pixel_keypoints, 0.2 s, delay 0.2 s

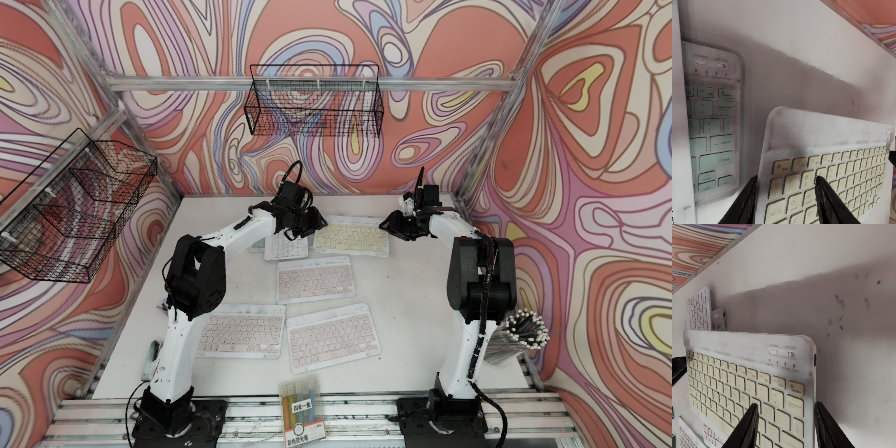R 167 16 898, -54 12 84, 80 41 45, 42. L -56 6 913, 50 15 85, 81 -43 -41, 42. Camera 797, 0 -63 -78

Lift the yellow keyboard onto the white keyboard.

R547487517515488512527498510 L438485486472487481460496483
